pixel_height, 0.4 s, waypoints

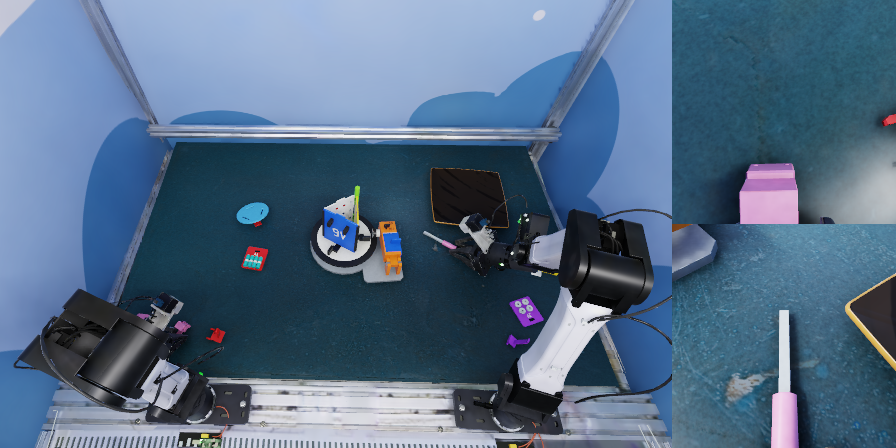R 310 833 497, -68 54 49, 59 1 81, 28. L -360 833 270, 34 80 50, 85 -2 -53, 27. Camera 847, 0 82 57, 100 0 0

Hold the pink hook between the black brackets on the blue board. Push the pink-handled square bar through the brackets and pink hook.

R457249012499501498501 L175336010499500502501
